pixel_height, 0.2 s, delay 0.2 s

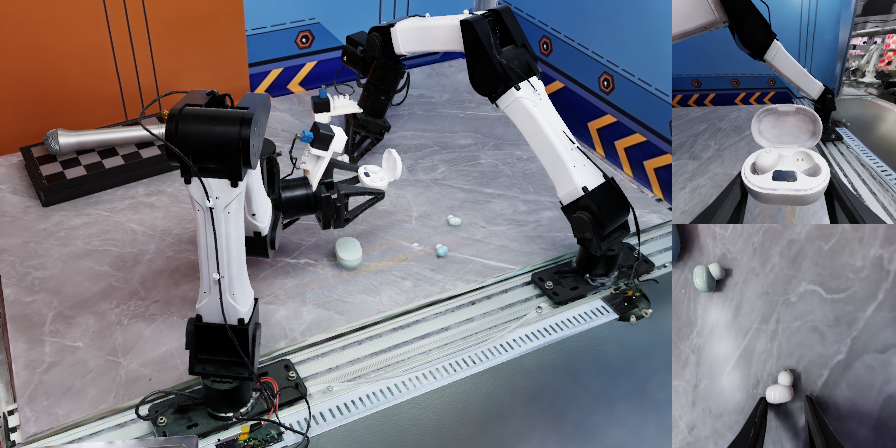R 36 772 1220, -36 91 -21, -20 14 97, 29. L 52 637 918, 96 -1 30, 30 -2 -95, 57. Camera 790, 0 61 79, 100 0 0

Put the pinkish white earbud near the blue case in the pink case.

R350155018501499501501 L368185153500500500489
